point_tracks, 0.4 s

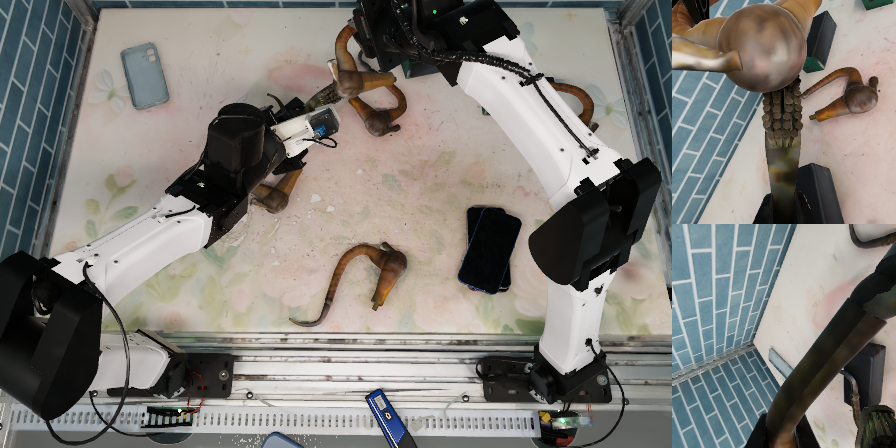R 32 -294 728, -48 -35 81, 35 77 54, 17. L -56 -172 771, 45 -62 64, 46 78 43, 14. Camera 843, -1 -34 -94
0: (405.2, 28.9, 0.631)
1: (353.4, 14.8, 0.718)
2: (361.4, 39.1, 0.738)
10: (258.7, 155.8, 0.694)
11: (305.7, 124.7, 0.778)
12: (294.9, 105.8, 0.764)

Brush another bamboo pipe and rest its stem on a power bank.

0: (383.6, 41.1, 0.628)
1: (332.8, 33.5, 0.718)
2: (338.0, 46.3, 0.729)
10: (256.2, 155.6, 0.684)
11: (301.6, 119.6, 0.765)
12: (295.1, 108.5, 0.756)
